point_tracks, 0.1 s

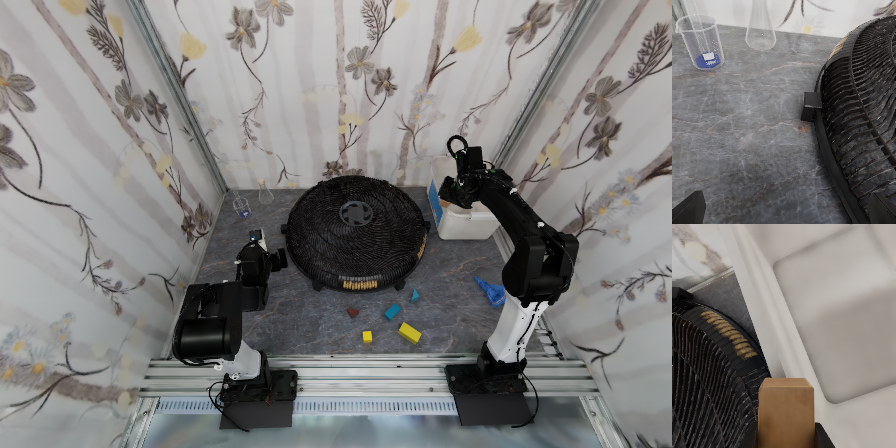R 377 -94 915, 7 5 100, 91 40 -8, 29. L -232 88 932, -4 -44 90, 99 -12 -2, 94. Camera 870, -2 -62 -78
0: (462.8, 189.6, 0.796)
1: (441.8, 193.0, 0.917)
2: (455.6, 198.7, 0.913)
10: (260.6, 270.8, 0.825)
11: (284.5, 247.8, 0.932)
12: (251.3, 251.7, 0.933)

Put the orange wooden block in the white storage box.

0: (486.6, 182.4, 0.785)
1: (466.9, 184.7, 0.905)
2: (472.7, 186.9, 0.904)
